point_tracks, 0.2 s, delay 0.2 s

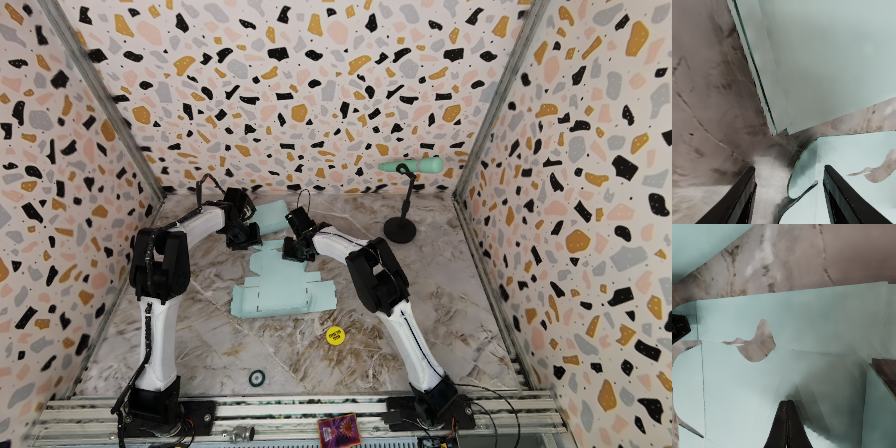R -149 106 1023, -46 33 83, 89 21 41, 0. L -282 71 1046, 17 44 88, 97 -24 -7, 47. Camera 858, 1 -66 -75
0: (304.4, 246.2, 0.924)
1: (288.1, 255.5, 1.019)
2: (293.8, 256.6, 1.027)
10: (236.8, 230.2, 0.940)
11: (262.3, 242.6, 1.044)
12: (243.6, 247.3, 1.049)

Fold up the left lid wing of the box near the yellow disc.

0: (304.9, 248.1, 0.930)
1: (289.4, 258.1, 1.025)
2: (295.1, 259.1, 1.033)
10: (243.1, 229.5, 0.941)
11: (268.1, 241.9, 1.044)
12: (249.6, 246.3, 1.050)
